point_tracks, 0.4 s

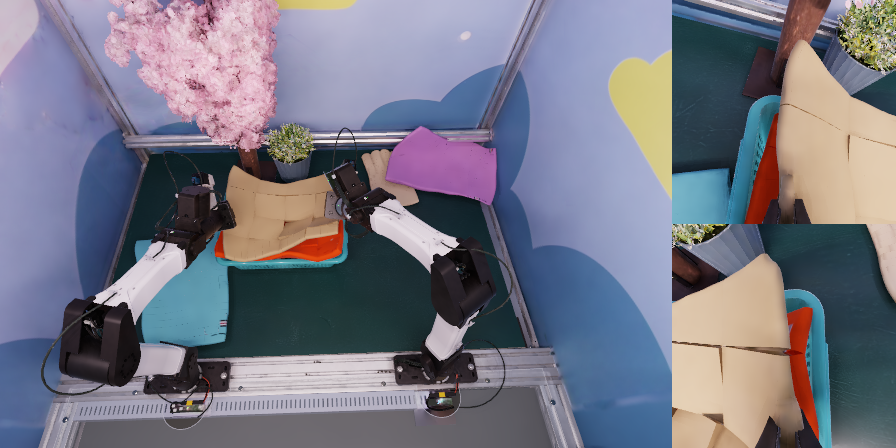R 5 -50 998, -24 -8 97, 96 10 25, 9. L -293 -41 987, 10 -35 93, 97 -19 -18, 9. Camera 984, 1 -54 -84
0: (350.2, 207.2, 0.881)
1: (332.6, 204.9, 0.994)
2: (343.1, 206.1, 1.001)
10: (206.4, 224.3, 0.875)
11: (230.7, 207.4, 0.984)
12: (220.7, 209.6, 0.989)

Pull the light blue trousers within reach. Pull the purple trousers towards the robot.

0: (350.7, 207.5, 0.882)
1: (322.9, 204.2, 0.988)
2: (353.3, 207.5, 1.009)
10: (206.3, 224.3, 0.875)
11: (240.0, 205.3, 0.979)
12: (210.9, 211.6, 0.994)
